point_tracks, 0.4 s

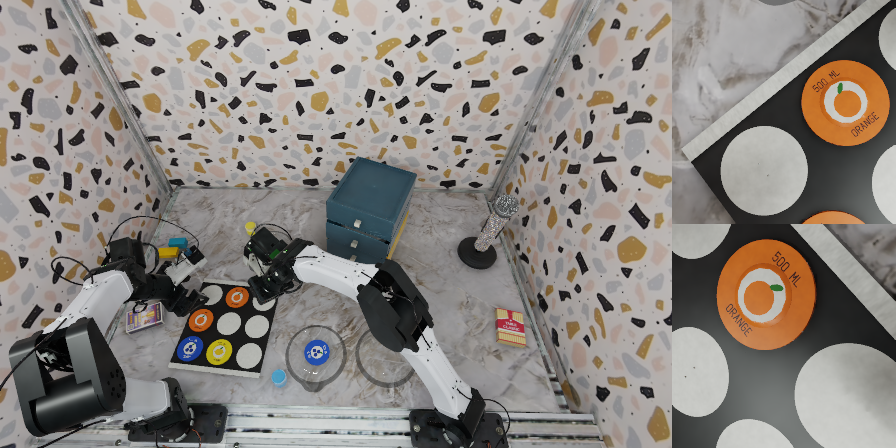R -198 189 888, -50 54 68, 68 -24 69, 0. L -359 165 867, 39 20 90, 71 55 -43, 86. Camera 866, 0 -64 -77
0: (277.7, 276.6, 0.807)
1: (256.8, 298.0, 0.881)
2: (263.2, 295.1, 0.895)
10: (153.7, 287.1, 0.760)
11: (206.1, 302.3, 0.844)
12: (184.0, 275.9, 0.890)

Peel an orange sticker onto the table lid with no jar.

0: (265.6, 288.9, 0.768)
1: (246.6, 313.7, 0.840)
2: (252.6, 309.2, 0.855)
10: (136.5, 315.0, 0.738)
11: (192.2, 328.0, 0.822)
12: (170.5, 299.5, 0.868)
